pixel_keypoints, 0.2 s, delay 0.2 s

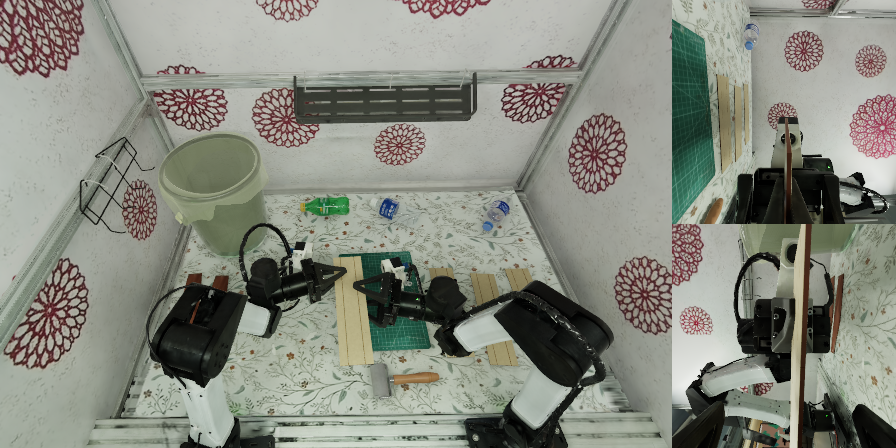R 52 164 781, -98 -14 13, 2 64 77, 94. L 11 116 829, 95 -25 19, -1 -65 -76, 2. Camera 878, -2 -64 -77

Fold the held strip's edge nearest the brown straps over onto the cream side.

R576622500524588497522626504 L456593498505569501505574495
